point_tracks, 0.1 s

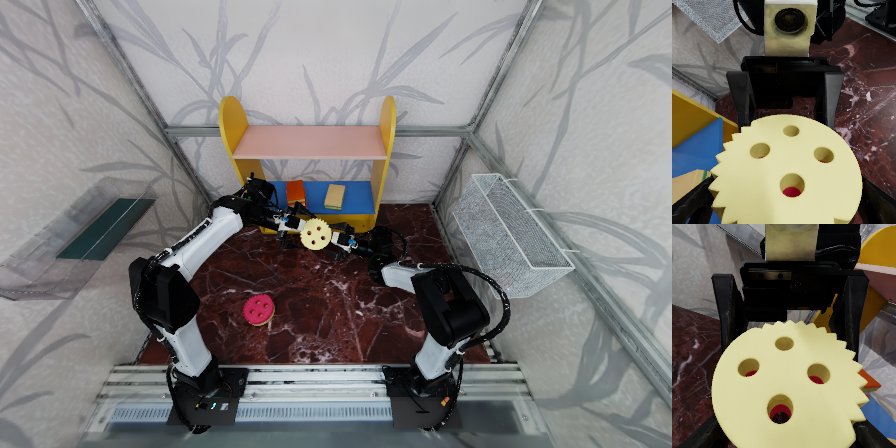R -37 44 706, -96 -25 15, 27 -95 16, 77. L -88 25 691, 88 31 35, -26 95 -18, 95. Camera 799, 0 -64 -77
0: (360.5, 247.2, 0.687)
1: (320.4, 251.9, 0.698)
2: (328.7, 223.4, 0.713)
10: (271.1, 220.1, 0.649)
11: (303.1, 249.5, 0.681)
12: (313.4, 214.9, 0.702)

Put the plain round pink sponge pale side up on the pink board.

0: (360.5, 247.3, 0.687)
1: (320.9, 250.1, 0.699)
2: (328.2, 225.3, 0.713)
10: (272.1, 220.2, 0.649)
11: (305.5, 244.7, 0.684)
12: (312.9, 219.6, 0.699)
